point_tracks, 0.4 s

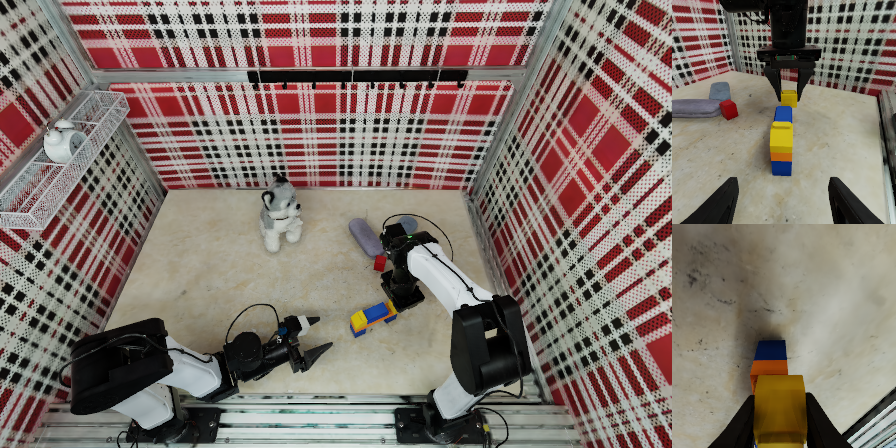R 159 205 856, 1 65 76, 42 69 -59, 31. L -36 257 779, 88 -27 38, 45 69 -56, 66. Camera 887, -1 -63 -78
0: (404.3, 278.9, 0.765)
1: (392.2, 295.2, 0.871)
2: (402.8, 311.5, 0.841)
10: (271.9, 354.4, 0.734)
11: (328.7, 349.6, 0.755)
12: (313.1, 317.4, 0.804)

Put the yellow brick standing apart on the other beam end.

0: (403.3, 278.7, 0.763)
1: (394.2, 299.1, 0.862)
2: (398.2, 305.6, 0.850)
10: (272.0, 354.4, 0.734)
11: (328.8, 349.6, 0.755)
12: (313.2, 317.4, 0.803)
